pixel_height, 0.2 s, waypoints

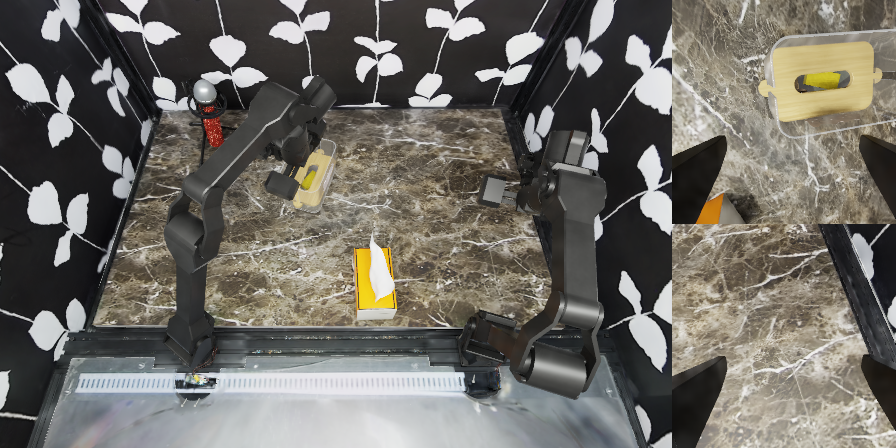R 374 660 417, 14 87 47, 96 0 -29, 86. L -91 660 509, -3 97 24, 38 -21 90, 85. Camera 859, -1 87 49, 100 1 0

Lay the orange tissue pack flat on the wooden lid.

R518203200500500500500 L301168214504503498501
